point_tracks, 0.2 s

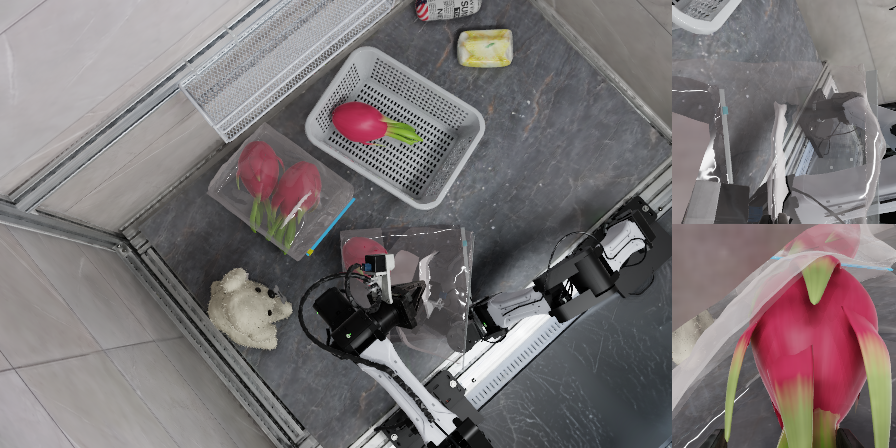R 132 156 1297, -85 -48 20, 51 -70 50, 56. L 163 123 1120, 72 -47 51, 58 0 -82, 2. Camera 1351, 0 -14 -99
0: (441.5, 320.1, 1.272)
1: (386.5, 305.8, 1.278)
2: (401.8, 280.4, 1.316)
10: (377.3, 321.0, 1.059)
11: (423.2, 287.2, 1.111)
12: (415.3, 286.2, 1.129)

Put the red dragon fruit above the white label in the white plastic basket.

0: (441.6, 319.3, 1.278)
1: (386.6, 305.4, 1.286)
2: (402.0, 280.1, 1.323)
10: (377.3, 320.9, 1.059)
11: (422.8, 287.0, 1.111)
12: (415.7, 286.1, 1.128)
